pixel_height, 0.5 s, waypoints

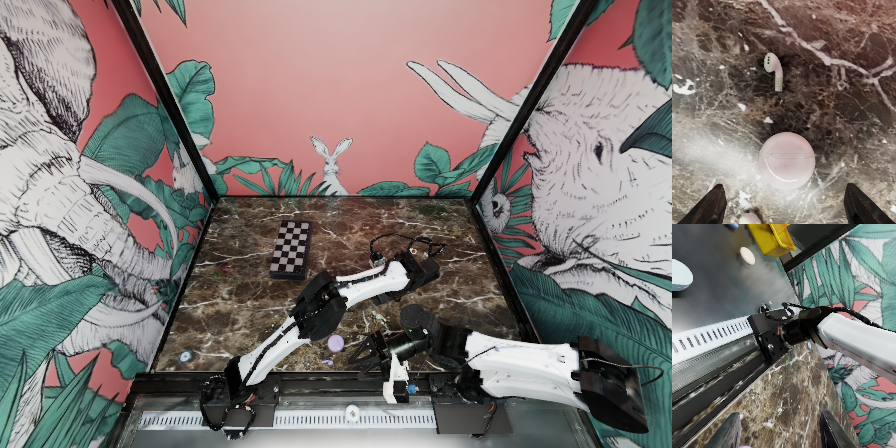R 60 723 145, -89 30 -34, -43 -80 42, 49. L 158 818 391, -17 93 32, 91 2 42, 74. Camera 880, 1 77 63, 100 -1 0

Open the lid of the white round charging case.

R358369157500500500499 L381296017500502500499
